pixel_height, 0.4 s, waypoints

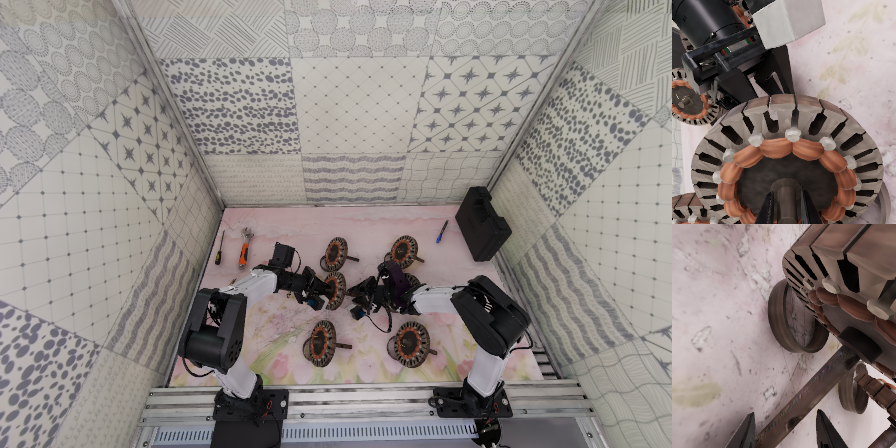R 57 873 402, -76 60 25, -37 -71 59, 35. L -37 821 397, 81 58 9, -42 68 -59, 17. Camera 906, 0 77 63, 100 0 0

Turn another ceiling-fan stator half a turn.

R353294034501500501499 L326289084499501500520
